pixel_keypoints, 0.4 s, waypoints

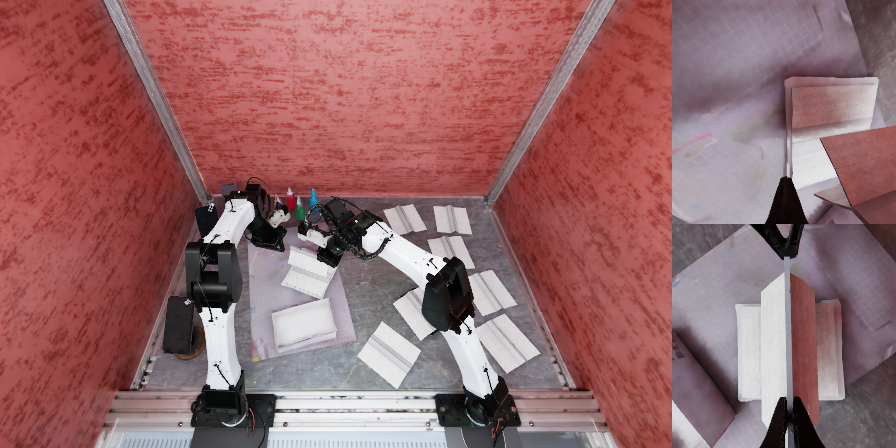R -45 101 913, -47 42 78, 39 -69 61, 3. L -176 79 972, 37 55 74, 87 7 -49, 0. Camera 891, 1 -63 -77

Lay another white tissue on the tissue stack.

R504539534485562534487557527 L425506500
